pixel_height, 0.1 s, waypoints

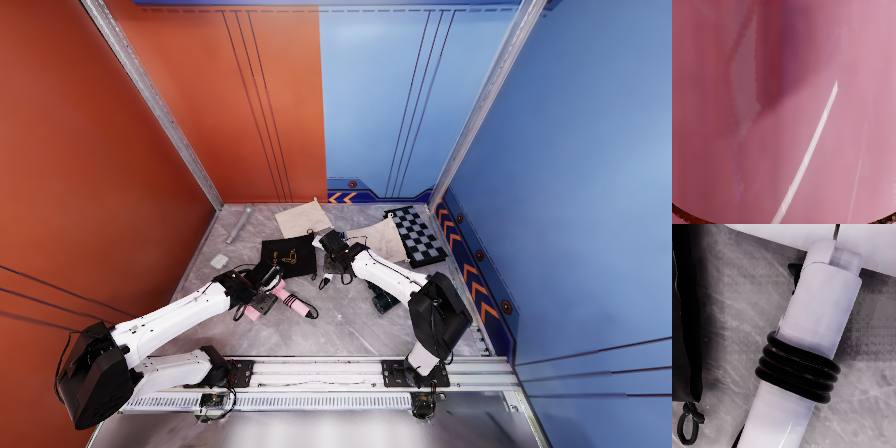R -10 696 381, -19 89 41, 98 20 2, 0. L -266 725 269, -10 95 28, 83 24 -50, 65. Camera 793, 0 76 65, 100 1 0

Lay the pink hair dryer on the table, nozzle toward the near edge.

R320271095477496505500 L258298078506473499459
